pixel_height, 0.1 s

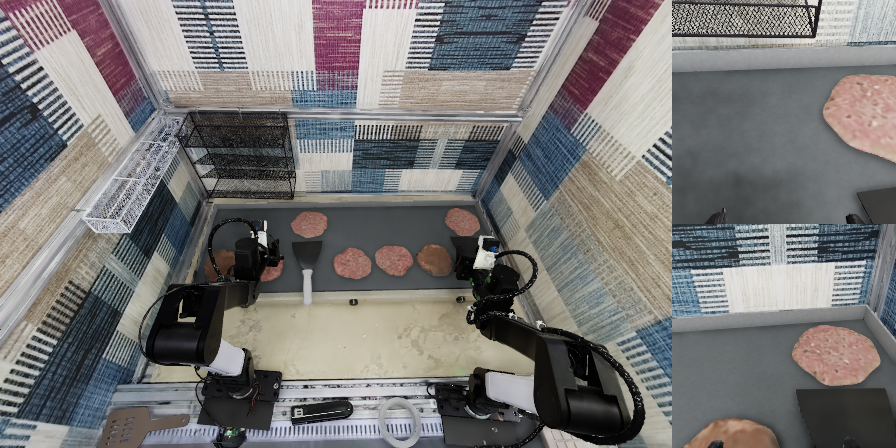R 403 704 476, 4 18 98, 100 2 -5, 53. L -213 756 540, 9 40 91, 100 -4 -8, 53. Camera 865, 1 77 63, 100 -1 0

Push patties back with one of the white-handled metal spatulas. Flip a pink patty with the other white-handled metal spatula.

R472254153472499501499 L274244135490497501499
